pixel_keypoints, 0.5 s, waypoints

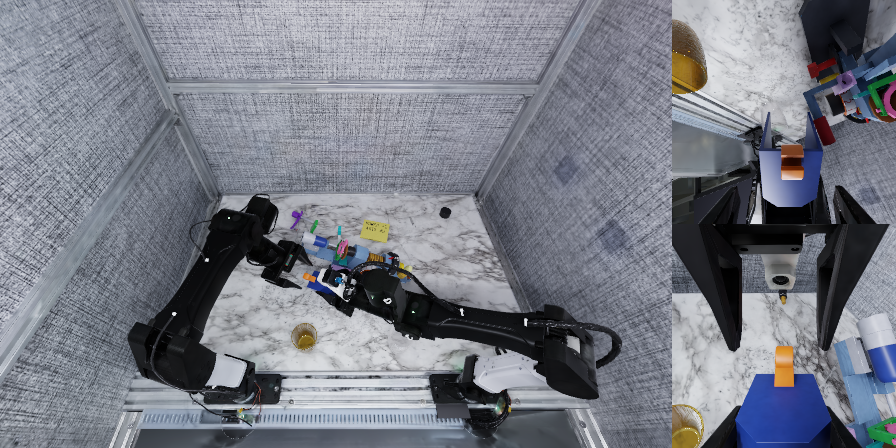R -28 154 715, -82 -16 55, 40 -85 34, 48. L -85 129 709, 62 52 59, 39 -85 35, 60. Camera 878, 0 -63 -78

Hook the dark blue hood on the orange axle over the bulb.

R551619430502613445511582444 L417545496461548506442590537
